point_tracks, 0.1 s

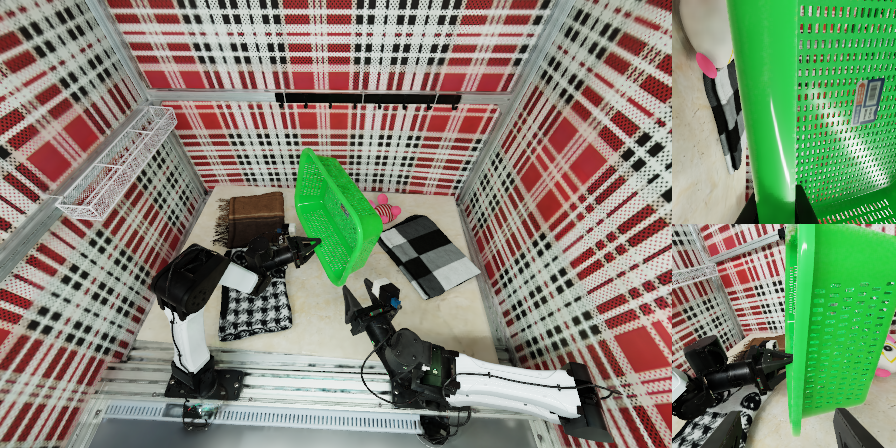R 50 150 618, -42 -71 57, 88 -16 44, 53. L -60 63 848, 91 -33 26, 0 -62 -78, 16. Camera 862, 0 -62 -79
0: (383.9, 336.8, 0.550)
1: (343.8, 292.3, 0.602)
2: (370.1, 283.9, 0.634)
10: (281.4, 257.1, 0.818)
11: (317.0, 240.4, 0.834)
12: (317.6, 246.8, 0.863)

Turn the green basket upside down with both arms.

0: (383.3, 334.0, 0.552)
1: (343.1, 290.3, 0.605)
2: (369.2, 281.9, 0.637)
10: (281.6, 257.8, 0.819)
11: (317.3, 242.7, 0.843)
12: (317.6, 246.3, 0.859)
